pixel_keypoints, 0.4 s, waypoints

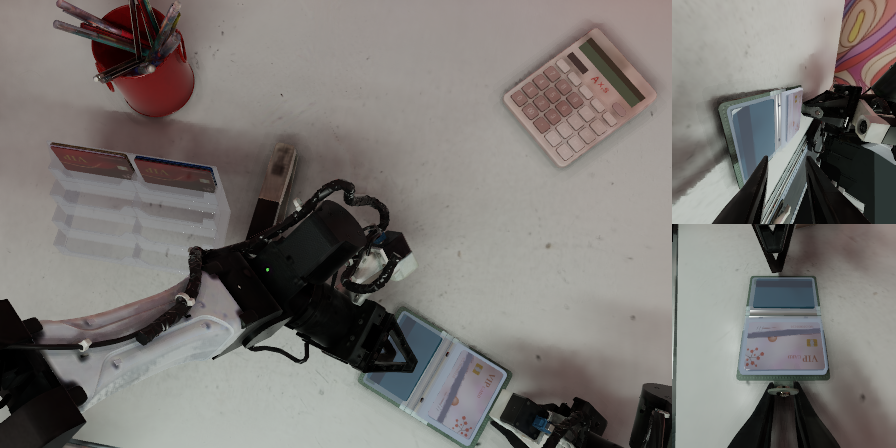R 192 220 766, -61 -20 77, 52 -83 21, 21. L 66 146 747, 73 51 46, 50 7 -86, 34. Camera 817, -1 -24 -97

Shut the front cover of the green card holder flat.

R767861500665804503674780497 L449618512544709503517689509
